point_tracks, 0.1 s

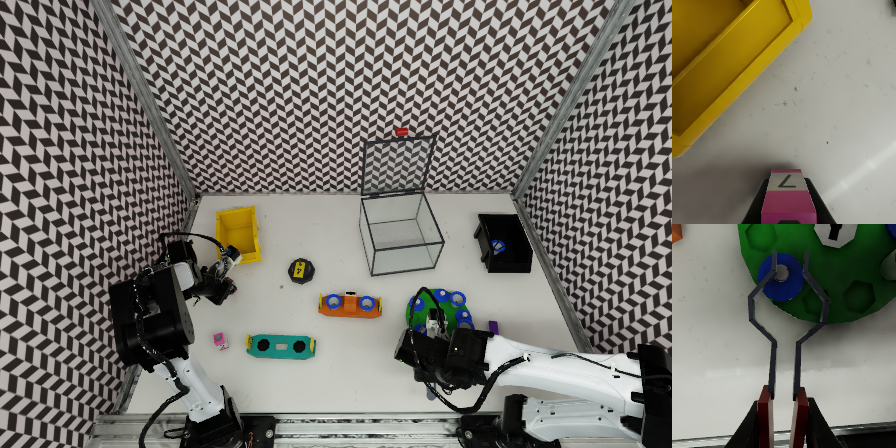R 215 318 775, 5 35 94, 100 4 -6, 27. L -303 179 971, 29 22 93, 83 43 -37, 23. Camera 886, -1 -63 -77
0: (443.9, 366.4, 0.663)
1: (420.3, 363.6, 0.776)
2: (441.2, 364.9, 0.773)
10: (201.8, 284.5, 0.860)
11: (235.0, 290.8, 0.964)
12: (224.3, 283.3, 0.979)

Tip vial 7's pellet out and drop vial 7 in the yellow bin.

10: (201.5, 283.8, 0.860)
11: (233.8, 289.6, 0.965)
12: (224.6, 283.1, 0.978)
